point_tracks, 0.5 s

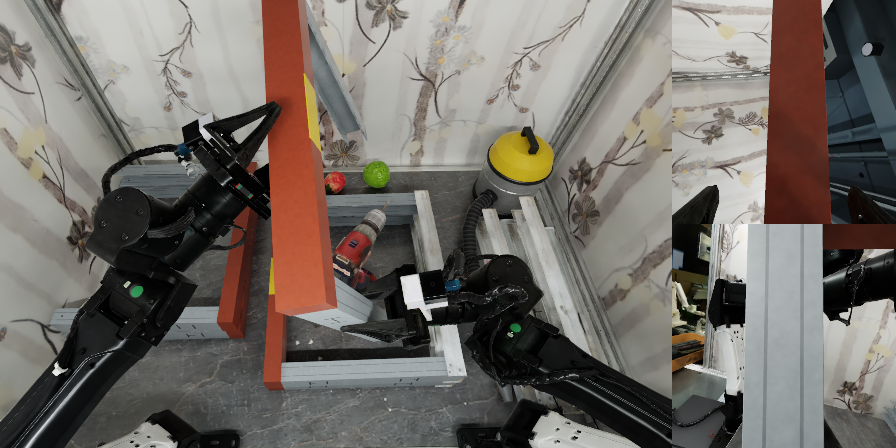R 17 113 515, -98 5 -21, -13 -92 38, 33. L -59 -102 470, 70 -71 4, -30 -35 -88, 84. Camera 876, -1 -57 -82
0: (436.4, 304.3, 0.540)
1: (352.4, 334.4, 0.505)
2: (346.5, 292.4, 0.525)
10: (211.6, 209.0, 0.465)
11: (264.9, 108.7, 0.423)
12: (302.5, 158.2, 0.516)

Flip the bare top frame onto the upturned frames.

0: (436.5, 304.4, 0.540)
1: (350.6, 321.1, 0.511)
2: (348.3, 305.4, 0.518)
10: (220.8, 198.6, 0.465)
11: (273.7, 96.6, 0.425)
12: (309.3, 147.7, 0.517)
